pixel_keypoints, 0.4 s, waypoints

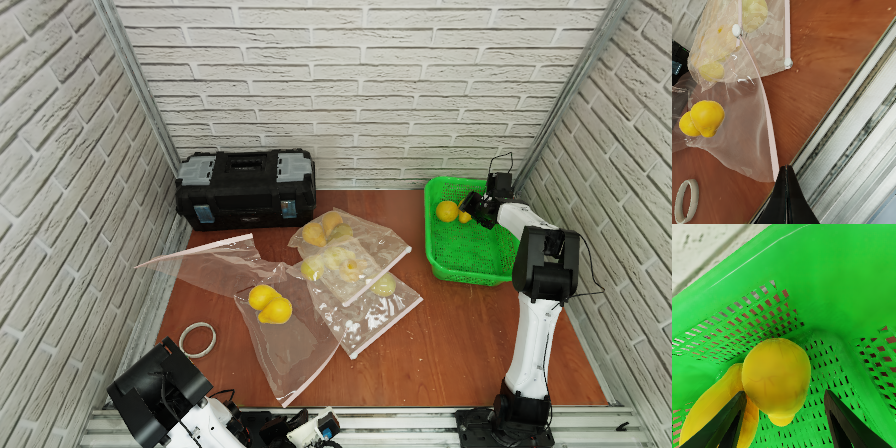R 442 -43 1105, 5 -3 100, 83 55 -2, 67. L -71 401 718, 26 -18 95, 56 83 1, 0. Camera 883, 0 -63 -78

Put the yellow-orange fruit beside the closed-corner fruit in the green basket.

R666454373634442387662470388 L443854500469791500464779500
